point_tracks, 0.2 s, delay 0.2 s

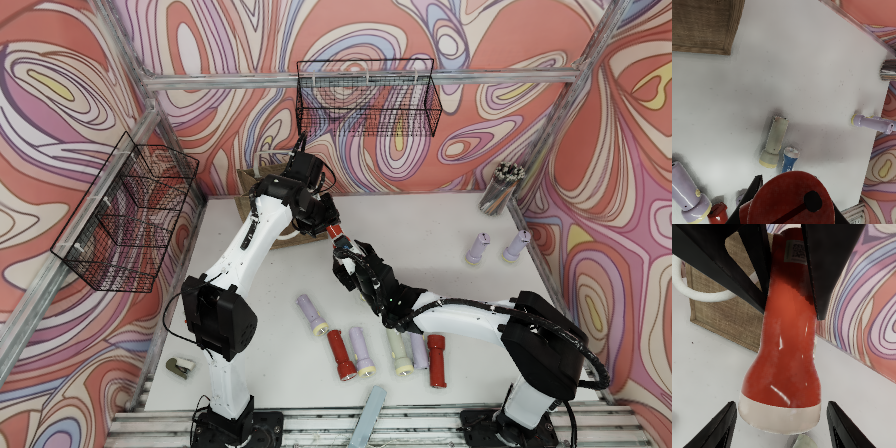R 28 72 827, -38 -49 78, 82 -56 5, 66. L -13 -3 823, 41 25 88, 85 -46 -26, 34. Camera 882, -2 -63 -78
0: (368.2, 281.5, 0.733)
1: (333.0, 261.4, 0.825)
2: (360.4, 242.5, 0.829)
10: (308.1, 209.2, 0.718)
11: (339.9, 218.1, 0.816)
12: (322.1, 227.8, 0.830)

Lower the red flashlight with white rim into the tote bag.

0: (375.1, 298.7, 0.680)
1: (338.8, 279.8, 0.780)
2: (369.0, 260.9, 0.788)
10: (299.8, 203.1, 0.680)
11: (327.9, 214.4, 0.784)
12: (321.0, 218.1, 0.790)
